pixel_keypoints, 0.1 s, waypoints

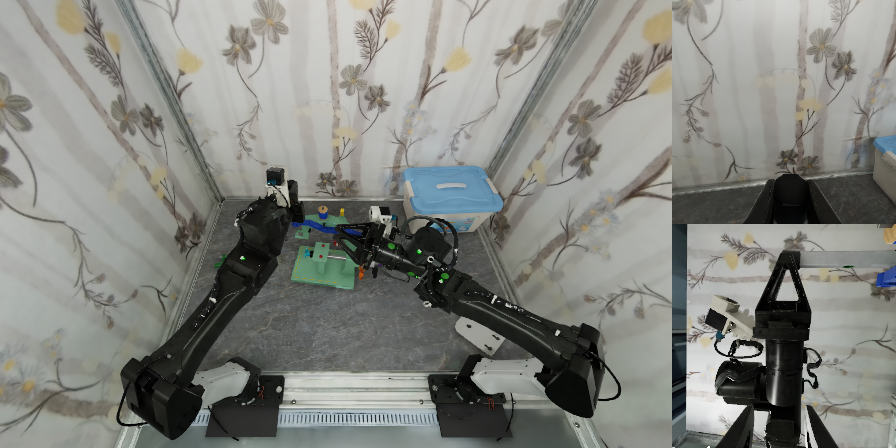R 11 22 612, -92 -37 14, -12 59 80, 34. L -114 -94 688, 16 -77 61, 99 12 -10, 22. Camera 897, 0 -63 -78

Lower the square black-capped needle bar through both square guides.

R555545500506506505503523496 L442501507461448508450445505
